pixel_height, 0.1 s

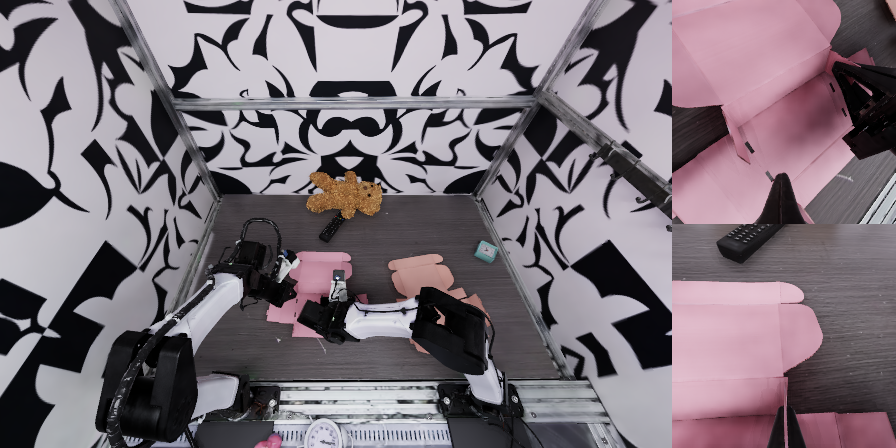R 19 766 332, 11 58 81, 99 -6 -9, 1. L -124 716 303, 53 83 17, 76 -39 -52, 0. Camera 802, 0 78 62, 100 0 0

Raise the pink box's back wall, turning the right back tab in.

R341292036500500500499 L298298063500498500500
